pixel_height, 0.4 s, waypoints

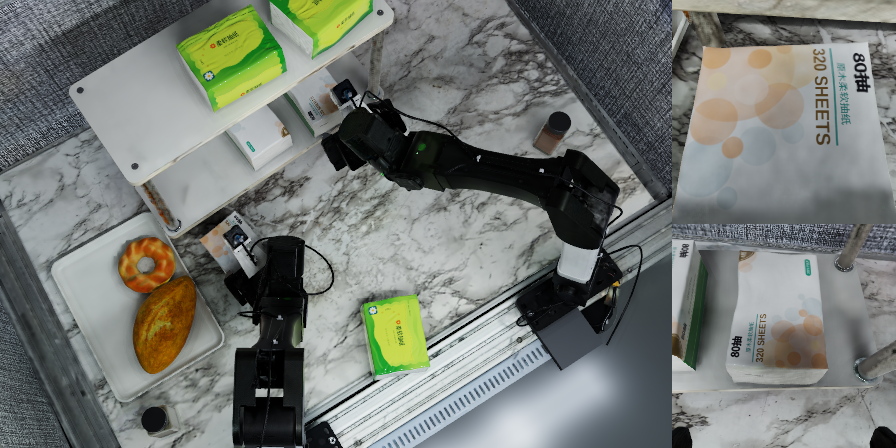R 20 1290 583, -39 65 66, 83 -6 55, 89. L -169 1430 366, -48 70 53, 75 1 66, 77. Camera 1465, 0 96 29, 100 0 0

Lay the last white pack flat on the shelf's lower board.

R350124175500500500501 L244243124508504504489
